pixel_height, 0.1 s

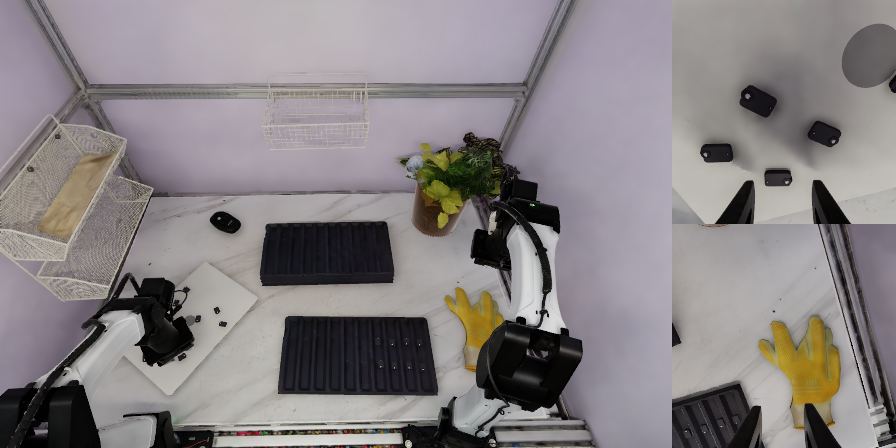R 347 692 459, 8 96 28, 96 0 -29, 27. L -371 865 311, 0 100 7, 81 -4 58, 33. Camera 905, 0 77 63, 100 0 0

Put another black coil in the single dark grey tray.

R486261213500500500499 L181356026491500499501
